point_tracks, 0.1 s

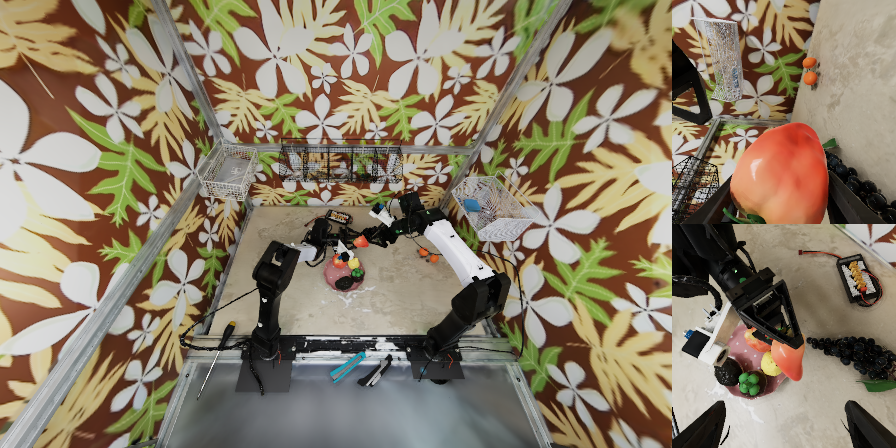R 160 41 801, -62 26 74, 54 -54 64, 89. L 97 70 891, 98 1 17, -12 75 65, 58. Camera 885, 0 -63 -77
0: (402.0, 226.9, 0.712)
1: (370.2, 242.6, 0.766)
2: (381.5, 226.8, 0.836)
10: (331.2, 239.8, 0.870)
11: (356.2, 245.6, 0.916)
12: (359.6, 233.3, 0.866)

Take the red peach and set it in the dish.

0: (400.0, 226.2, 0.720)
1: (369.0, 242.0, 0.776)
2: (380.0, 225.3, 0.844)
10: (330.8, 238.2, 0.858)
11: (357.2, 240.4, 0.890)
12: (358.7, 234.8, 0.865)
